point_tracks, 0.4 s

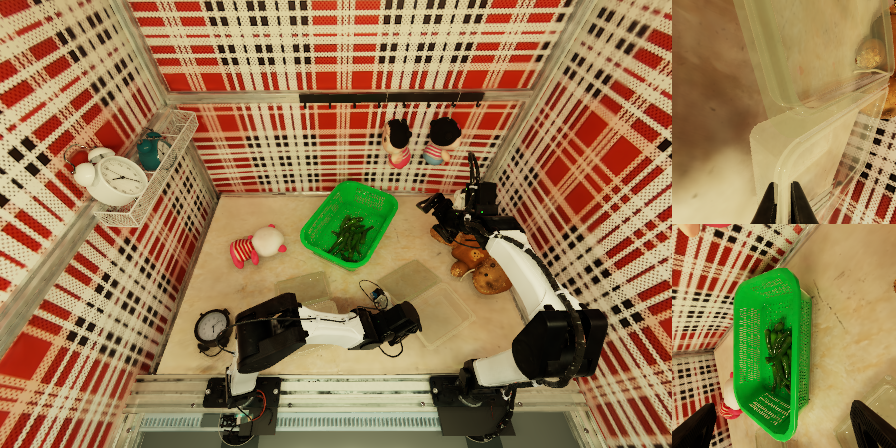R 278 -23 820, -39 -12 91, 62 70 36, 95. L 220 289 805, 64 14 75, 59 -72 -36, 12. Camera 871, -1 -63 -78
0: (460.5, 220.8, 0.711)
1: (418.6, 202.6, 0.800)
2: (437.6, 229.5, 0.841)
10: (390.6, 327.4, 0.714)
11: (414.2, 318.5, 0.799)
12: (406.8, 324.8, 0.810)

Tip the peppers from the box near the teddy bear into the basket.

0: (460.5, 220.9, 0.711)
1: (418.5, 202.6, 0.800)
2: (437.6, 229.6, 0.841)
10: (388.8, 327.4, 0.727)
11: (411.5, 318.5, 0.813)
12: (405.1, 324.1, 0.823)
